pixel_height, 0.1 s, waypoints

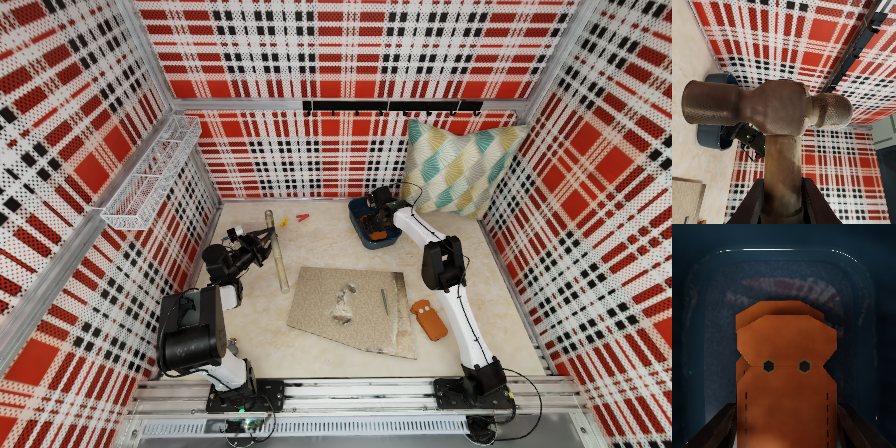R 167 857 712, -12 88 46, 95 -3 30, 64. L -188 661 516, 64 -2 77, -7 -100 4, 21. Camera 884, 1 76 64, 100 -1 0

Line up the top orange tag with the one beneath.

R373225029502498504495 L272234222500500499479
